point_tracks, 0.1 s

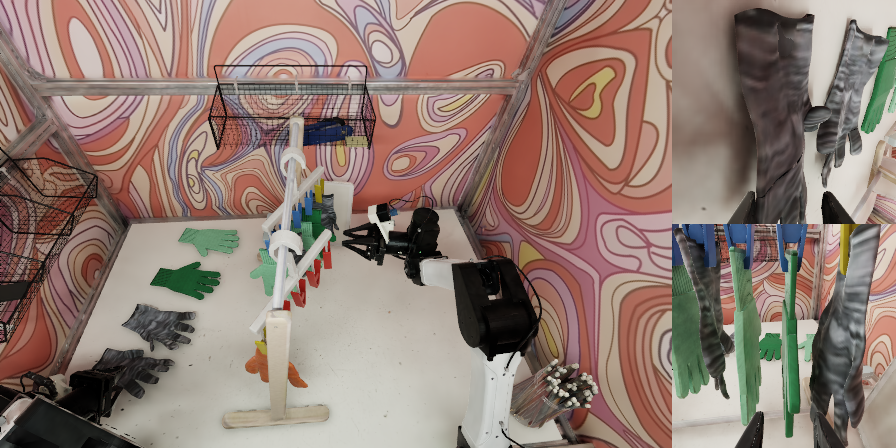R 29 35 793, -99 -10 6, 11 -71 69, 31. L -470 335 701, 8 -2 100, 13 -99 -3, 40. Camera 807, 3 -67 -74
0: (397.2, 243.4, 0.786)
1: (347.0, 246.5, 0.775)
2: (348.8, 230.9, 0.811)
10: (68.4, 412.7, 0.581)
11: (119.8, 365.6, 0.700)
12: (116.8, 392.5, 0.702)

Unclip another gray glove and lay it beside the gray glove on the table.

0: (397.9, 242.6, 0.786)
1: (347.6, 245.1, 0.776)
2: (349.5, 229.8, 0.811)
10: (66.1, 418.6, 0.565)
11: (116.5, 384.3, 0.689)
12: (109.2, 416.1, 0.673)
